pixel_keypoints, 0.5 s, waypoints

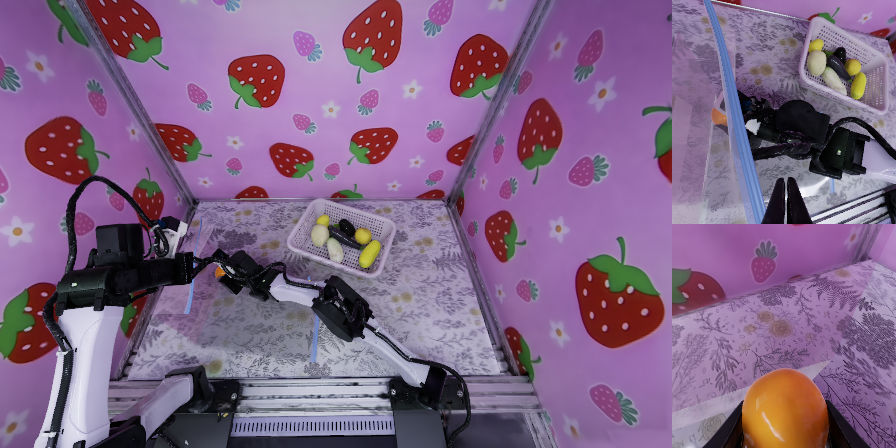R -367 164 924, -78 -1 62, 46 -69 56, 53. L -328 98 669, 34 -1 94, 93 -12 -34, 3. Camera 900, 0 -63 -78

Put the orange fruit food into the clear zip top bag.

R414589543393587558399576532 L319573500369560502363561498
